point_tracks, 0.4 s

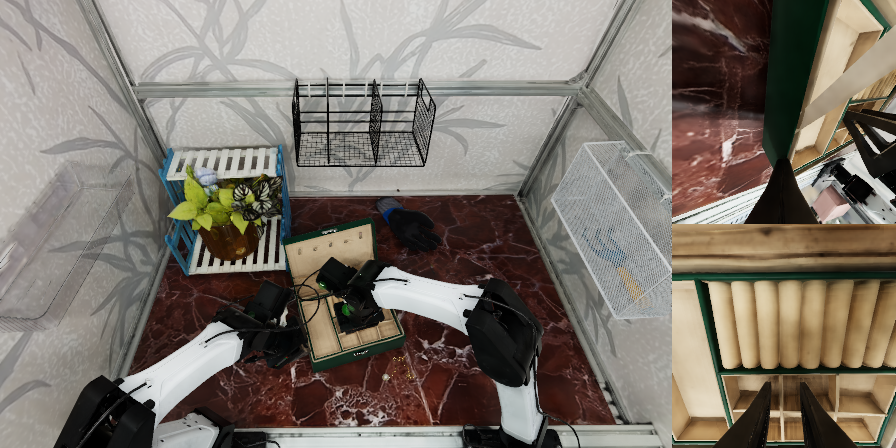R 48 240 878, -3 52 85, 96 -22 17, 30. L -69 285 826, 50 45 74, 76 -63 -14, 0. Camera 885, -1 -64 -77
0: (360.2, 306.7, 0.775)
1: (346.0, 325.9, 0.873)
2: (365.6, 320.3, 0.882)
10: (272.1, 337.8, 0.738)
11: (308.8, 346.6, 0.825)
12: (302.2, 351.8, 0.827)

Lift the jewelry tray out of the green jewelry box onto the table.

0: (359.2, 306.1, 0.776)
1: (350.6, 323.2, 0.877)
2: (358.5, 321.0, 0.881)
10: (272.8, 338.3, 0.741)
11: (309.4, 346.5, 0.829)
12: (302.8, 351.7, 0.831)
